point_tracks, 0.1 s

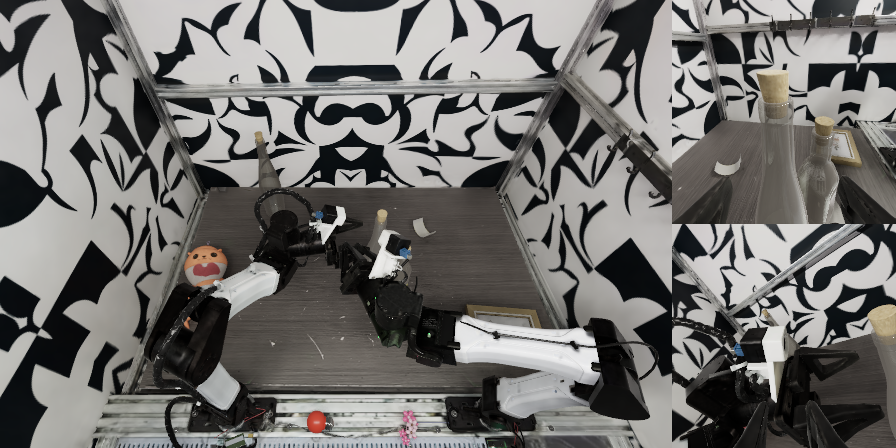R 34 51 657, -35 -72 60, 79 11 60, 26. L 59 30 766, 99 -13 9, 15 78 -61, 72. Camera 887, -1 -63 -78
0: (377.7, 299.1, 0.585)
1: (343.8, 248.0, 0.643)
2: (360.8, 249.4, 0.670)
10: (310.5, 243.3, 0.756)
11: (364.6, 252.6, 0.738)
12: (356.9, 221.8, 0.794)

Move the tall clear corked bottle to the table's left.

0: (377.8, 299.1, 0.585)
1: (343.6, 248.0, 0.643)
2: (360.9, 249.4, 0.670)
10: (330.4, 241.7, 0.771)
11: (383.9, 250.5, 0.756)
12: (374.4, 221.3, 0.814)
